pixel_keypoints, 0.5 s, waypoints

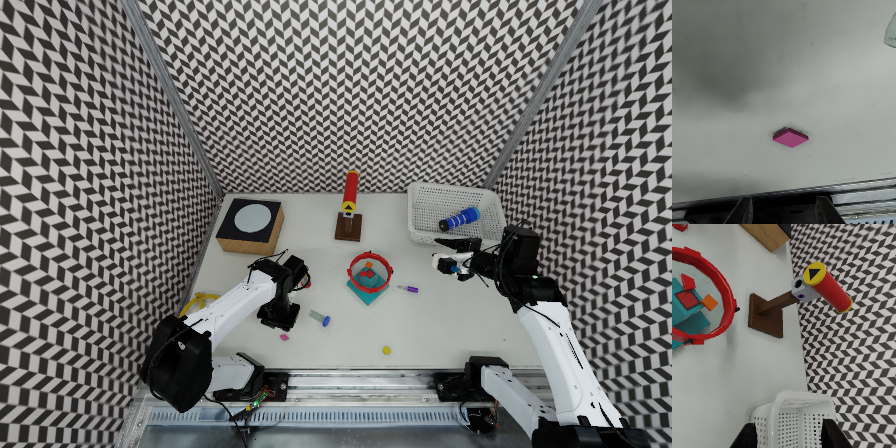R 271 66 724, -64 -24 73, 9 -97 -24, 38. L -159 295 793, -7 73 68, 97 22 -13, 38. Camera 881, 0 -62 -79

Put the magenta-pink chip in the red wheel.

R649561499600554501604520499 L442620507458658504436649507
